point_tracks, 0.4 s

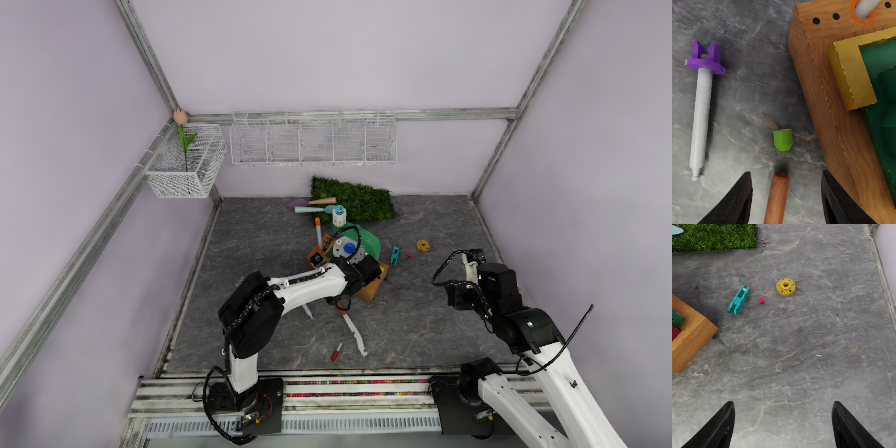R 337 166 747, -1 -11 99, 100 -2 1, 66. L -15 198 873, -26 19 95, 76 -57 32, 47. Camera 888, 0 -63 -78
0: (483.9, 302.7, 0.627)
1: (444.1, 285.5, 0.746)
2: (475.6, 284.8, 0.747)
10: (341.5, 287.2, 0.760)
11: (339.1, 279.6, 0.884)
12: (323.0, 293.1, 0.863)

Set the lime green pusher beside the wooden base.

0: (483.9, 302.8, 0.627)
1: (444.0, 285.6, 0.746)
2: (475.7, 284.9, 0.747)
10: (343.8, 286.4, 0.785)
11: (337.9, 281.6, 0.908)
12: (322.9, 295.3, 0.879)
